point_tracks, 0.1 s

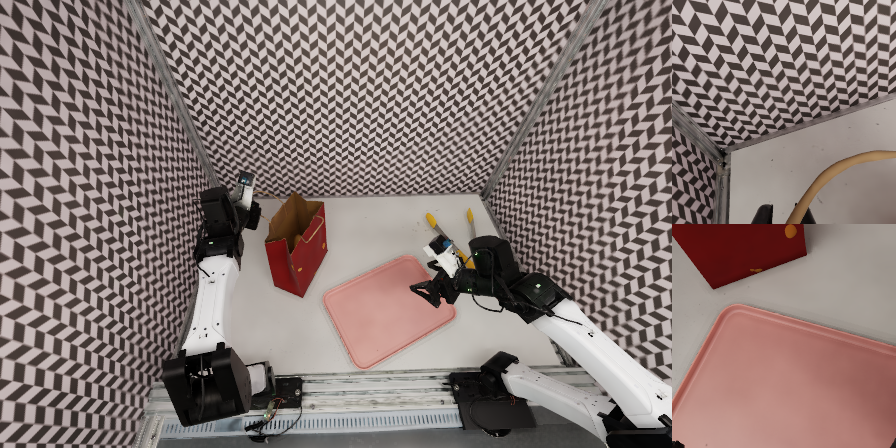R 225 136 706, -64 7 77, 65 -50 58, 92. L -242 -68 763, 1 -52 86, 94 29 16, 8. Camera 881, 0 -62 -78
0: (471.2, 281.3, 0.614)
1: (413.1, 291.0, 0.674)
2: (433.4, 264.2, 0.739)
10: (234.6, 221.6, 0.660)
11: (253.7, 201.0, 0.765)
12: (243.5, 197.9, 0.761)

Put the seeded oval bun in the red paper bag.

0: (471.2, 281.4, 0.614)
1: (413.0, 291.1, 0.673)
2: (433.5, 264.1, 0.739)
10: (230.7, 219.9, 0.663)
11: (250.6, 200.3, 0.769)
12: (240.8, 197.5, 0.765)
